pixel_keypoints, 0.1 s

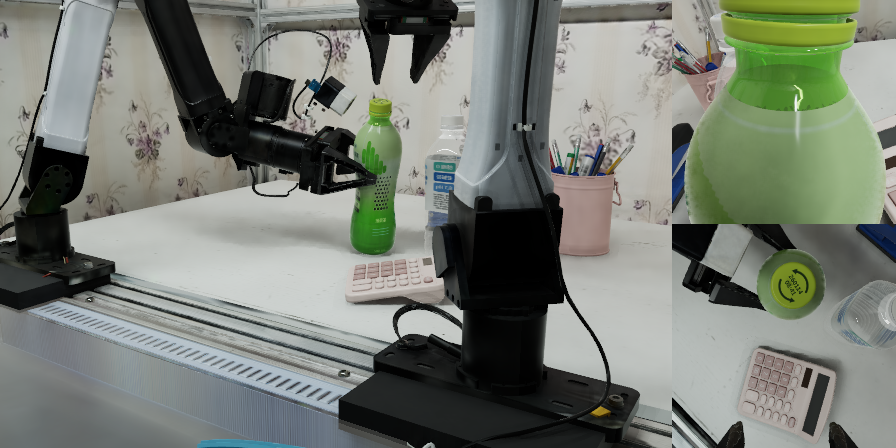R 72 -180 819, -8 79 61, 98 -6 20, 40. L 51 -75 957, 95 24 -22, -30 42 -86, 54. Camera 265, 0 -97 -22

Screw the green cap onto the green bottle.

R580131474540271489585269487 L455397521528424520540409513
